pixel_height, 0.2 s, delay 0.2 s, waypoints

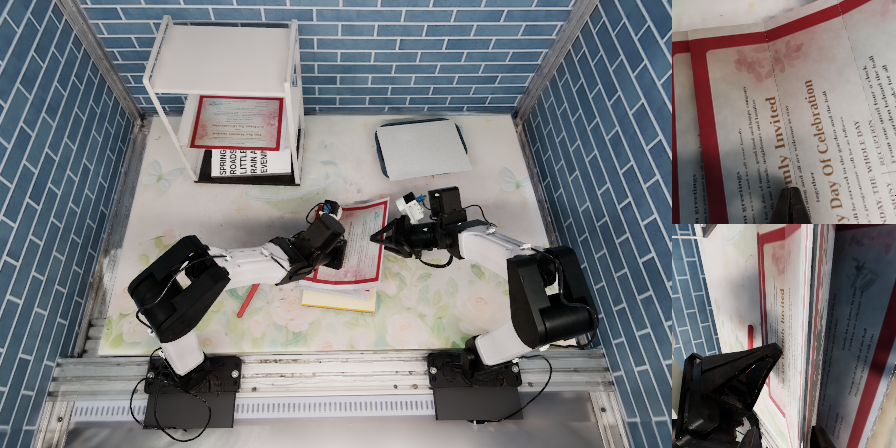R 117 870 409, -83 54 14, 54 84 -8, 29. L 16 917 418, 38 77 52, 91 -21 -35, 0. Camera 963, 2 89 46, 100 -2 0

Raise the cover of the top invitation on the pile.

R377240109493502473496 L331254024491500507500
